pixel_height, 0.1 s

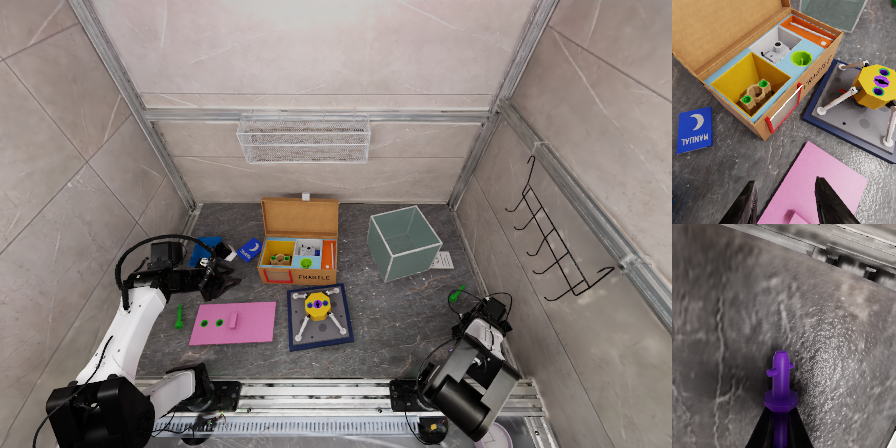R 414 888 263, 29 95 10, 30 1 -95, 9. L -288 705 398, 60 65 47, 62 -1 -78, 40. Camera 905, 1 76 65, 100 -1 0

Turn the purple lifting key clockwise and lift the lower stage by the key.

R470344038500500501491 L240276209504504496501
